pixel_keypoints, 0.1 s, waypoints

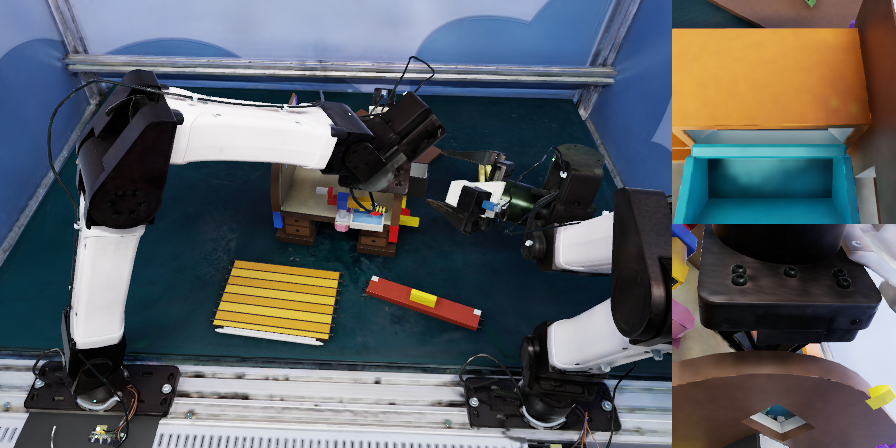R 163 -68 763, -84 -34 42, 24 -93 -27, 72. L 68 -90 818, 12 -10 99, 99 13 -11, 11. Camera 686, 0 -68 -74

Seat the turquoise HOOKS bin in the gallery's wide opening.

R685471499597478501616387499 L537418499547420499536418498
